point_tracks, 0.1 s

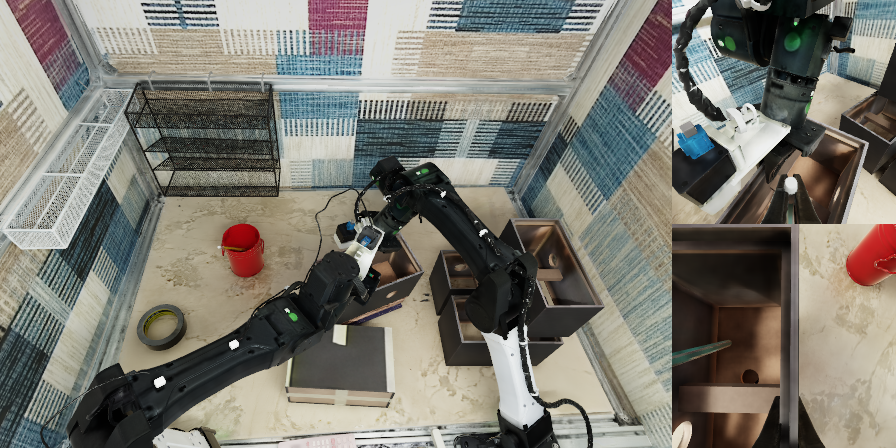R 51 64 871, -55 62 56, -41 -78 47, 9. L 60 63 748, 47 -43 77, 83 52 -21, 4. Camera 888, 3 -64 -77
0: (392.0, 219.1, 0.804)
1: (361.4, 257.7, 0.864)
2: (355.9, 247.2, 0.878)
10: (338.2, 290.9, 0.656)
11: (371.8, 259.4, 0.746)
12: (361.5, 252.9, 0.751)

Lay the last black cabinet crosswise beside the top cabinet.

0: (392.0, 219.2, 0.803)
1: (360.6, 256.2, 0.866)
2: (356.8, 248.9, 0.875)
10: (338.4, 292.3, 0.678)
11: (370.3, 260.4, 0.768)
12: (361.8, 255.2, 0.773)
